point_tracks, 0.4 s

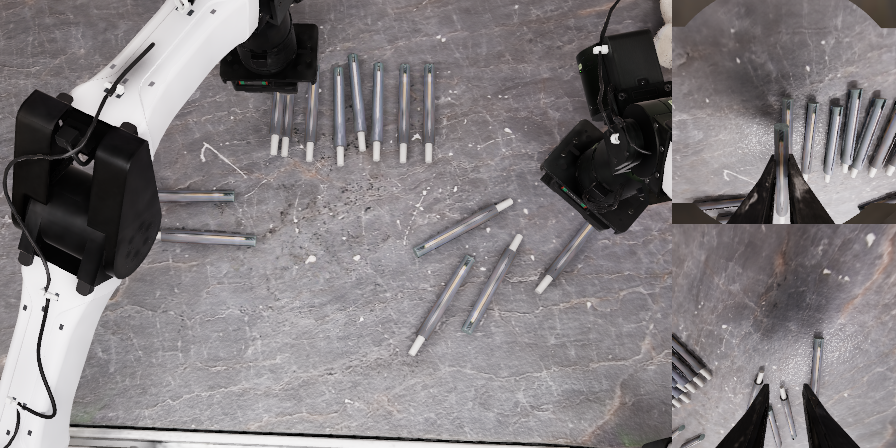R 257 -34 824, -1 14 99, 74 67 -9, 34. L -67 -162 894, 4 24 97, 100 3 -5, 13. Camera 838, 0 -33 -94
0: (615.8, 168.0, 0.706)
1: (554.7, 175.5, 0.827)
2: (593.3, 208.8, 0.822)
10: (265.0, 36.3, 0.777)
11: (292.8, 85.8, 0.893)
12: (264.8, 85.3, 0.895)

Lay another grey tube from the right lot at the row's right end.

0: (617.5, 186.8, 0.711)
1: (559.1, 204.9, 0.832)
2: (600.6, 236.7, 0.822)
10: (254.6, 33.4, 0.794)
11: (273.2, 79.2, 0.911)
12: (256.5, 78.5, 0.911)
